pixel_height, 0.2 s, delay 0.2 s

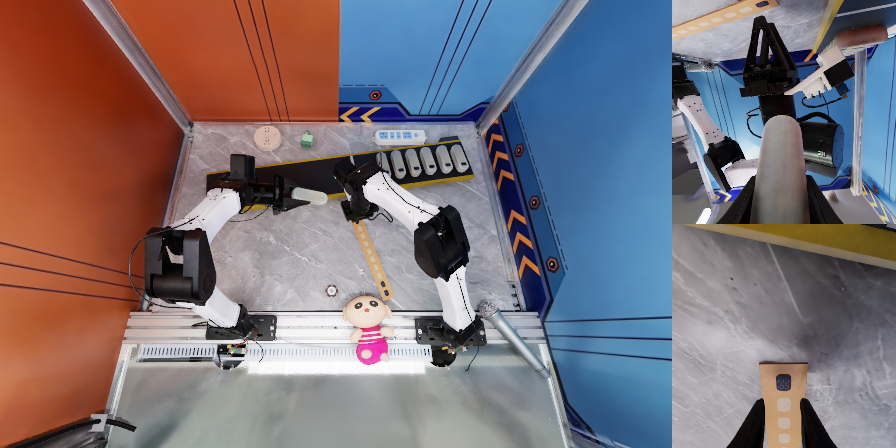R 75 815 339, 1 100 -1, 94 0 34, 26. L -83 675 345, 98 18 3, -1 -13 99, 34. Camera 853, 0 93 36, 100 0 0

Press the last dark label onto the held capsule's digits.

R358218038500500500499 L306196180503500500481
